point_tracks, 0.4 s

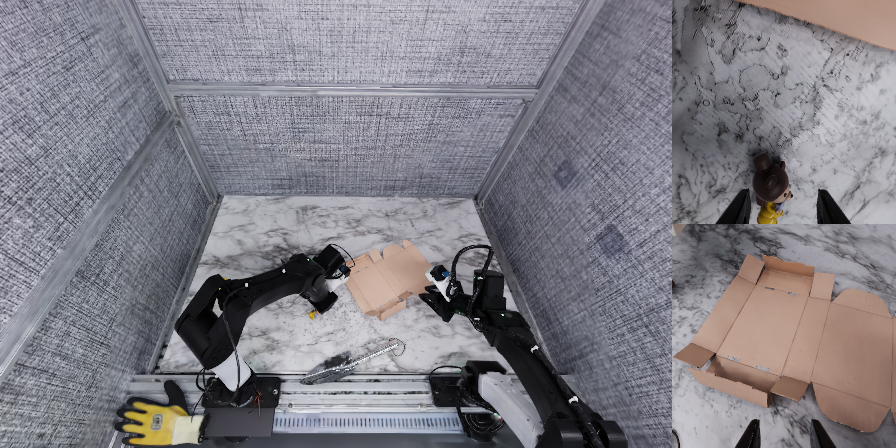R 264 203 819, -60 -6 80, 68 -56 47, 29. L -38 243 864, 14 55 82, 67 56 -49, 41. Camera 881, 1 -64 -77
0: (465.6, 305.3, 0.724)
1: (421.4, 298.9, 0.808)
2: (430.3, 287.5, 0.831)
10: (316.0, 288.6, 0.765)
11: (330.3, 309.5, 0.849)
12: (317.5, 295.8, 0.878)

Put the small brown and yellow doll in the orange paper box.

0: (465.6, 305.3, 0.724)
1: (421.5, 298.8, 0.808)
2: (430.2, 287.7, 0.831)
10: (311.9, 292.5, 0.776)
11: (328.4, 309.5, 0.865)
12: (312.9, 296.1, 0.893)
